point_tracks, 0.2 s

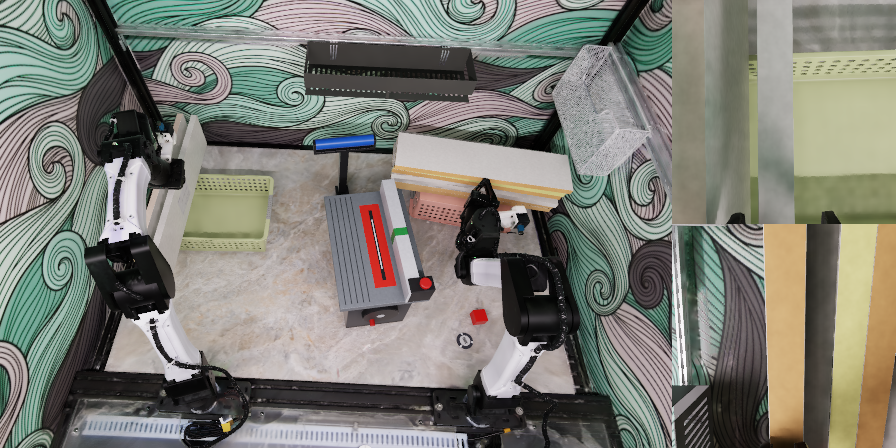R 368 -98 1002, 35 -81 47, -3 49 87, 9. L -391 -107 983, 0 8 100, 100 4 0, 33. Camera 1000, 2 -51 -86
0: (475.9, 223.6, 0.946)
1: (487.2, 180.7, 0.989)
2: (483.1, 187.5, 1.015)
10: (152.5, 169.2, 0.863)
11: (185.7, 180.1, 0.983)
12: (163.9, 179.3, 0.983)

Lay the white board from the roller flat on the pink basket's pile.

0: (474.7, 218.4, 0.960)
1: (485.0, 177.0, 1.006)
2: (481.2, 183.9, 1.031)
10: (153.6, 170.9, 0.871)
11: (185.8, 180.5, 0.991)
12: (164.7, 179.6, 0.991)
